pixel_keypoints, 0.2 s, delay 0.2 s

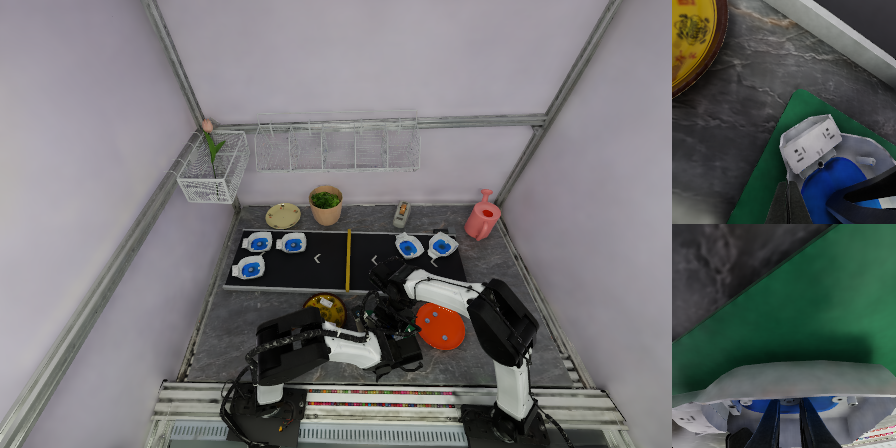R 157 331 859, -14 80 58, 78 45 -43, 14. L 110 334 848, 1 1 100, 88 -47 0, 2. Camera 894, -3 -65 -76

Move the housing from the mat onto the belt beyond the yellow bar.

R561618479543647486559663476 L541688500538660500533663500
